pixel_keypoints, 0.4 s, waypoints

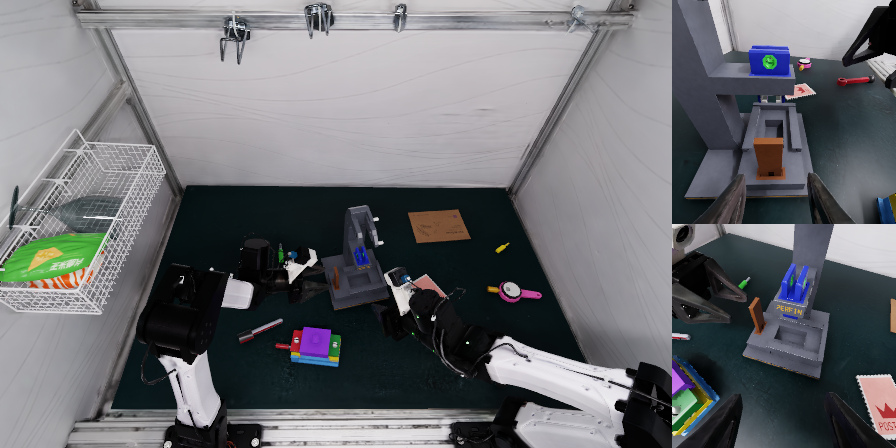R 120 179 814, -45 -22 86, 85 -39 35, 65. L -35 139 903, 94 1 34, 22 75 -63, 51. Camera 877, 1 -64 -77

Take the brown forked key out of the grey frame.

R586651500536629498567602501 L448578507497593506490555509
